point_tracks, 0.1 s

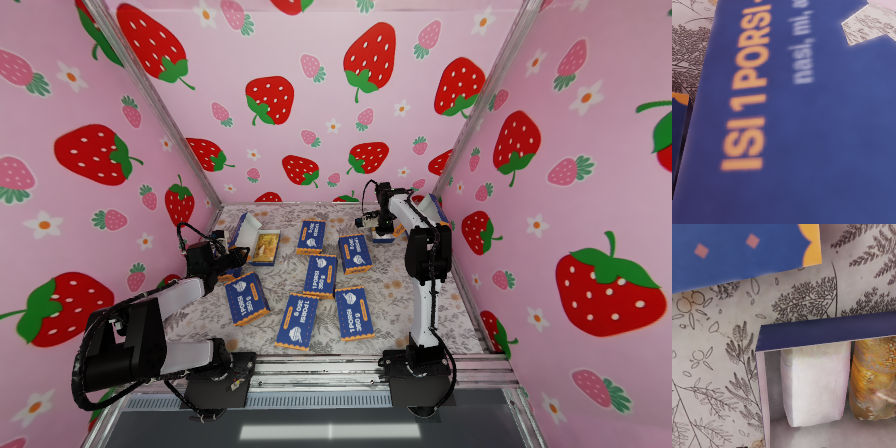R 196 31 886, 4 50 87, 1 -87 50, 31. L -370 109 808, 22 -28 93, 92 -25 -29, 43. Camera 800, 0 -64 -77
0: (385.9, 216.4, 0.782)
1: (381.6, 236.3, 0.873)
2: (380.5, 225.9, 0.898)
10: (219.9, 265.7, 0.696)
11: (249.0, 249.7, 0.799)
12: (236.4, 253.0, 0.817)

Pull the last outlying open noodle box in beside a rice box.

0: (384.4, 218.1, 0.793)
1: (382.4, 238.2, 0.881)
2: (380.9, 228.2, 0.908)
10: (219.4, 272.7, 0.682)
11: (249.5, 256.6, 0.784)
12: (239.8, 258.5, 0.801)
